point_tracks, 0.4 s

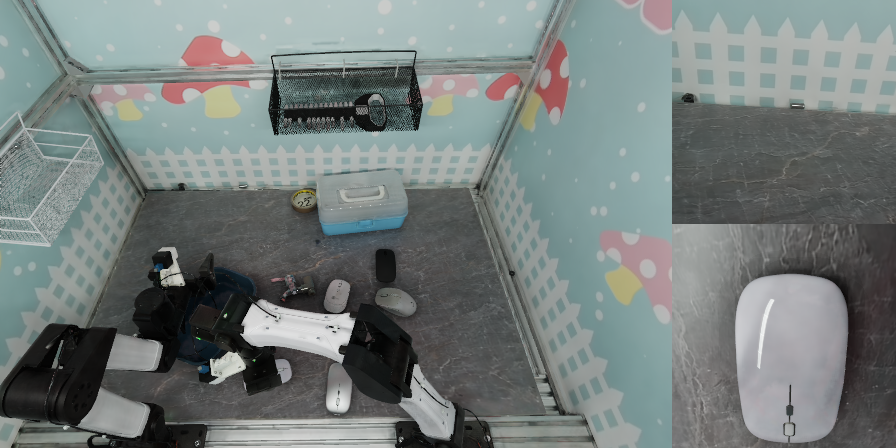R -156 313 786, 4 64 77, -32 -72 61, 83. L -359 88 890, 3 -75 67, 100 -3 -8, 93. Camera 888, -1 -63 -78
0: (252.6, 346.8, 0.694)
1: (269.4, 391.1, 0.755)
2: (260.0, 345.4, 0.818)
10: (174.7, 302.9, 0.811)
11: (212.6, 259.0, 0.886)
12: (168.5, 260.1, 0.895)

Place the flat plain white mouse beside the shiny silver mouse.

0: (251.3, 346.4, 0.693)
1: (267.8, 390.4, 0.755)
2: (258.3, 344.4, 0.818)
